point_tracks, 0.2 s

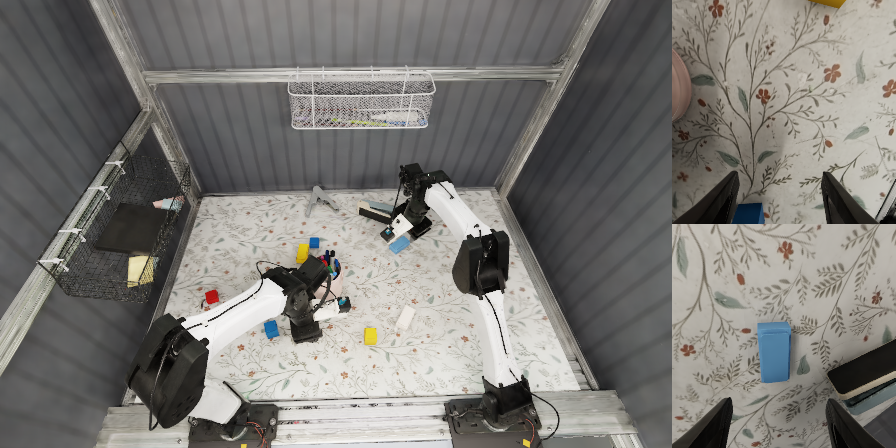R 217 24 1019, -9 53 84, -61 -70 38, 68. L -63 267 836, 18 60 78, 22 75 -62, 59. Camera 889, -1 -63 -77
0: (416.5, 210.2, 0.918)
1: (414.8, 241.8, 1.002)
2: (395.7, 222.0, 1.035)
10: (298.8, 309.1, 0.742)
11: (314.2, 342.3, 0.812)
12: (308.9, 313.1, 0.861)

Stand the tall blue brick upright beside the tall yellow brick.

0: (416.6, 210.2, 0.917)
1: (414.8, 241.7, 1.002)
2: (395.8, 222.0, 1.035)
10: (285.9, 307.2, 0.739)
11: (299.7, 341.7, 0.808)
12: (295.3, 312.0, 0.858)
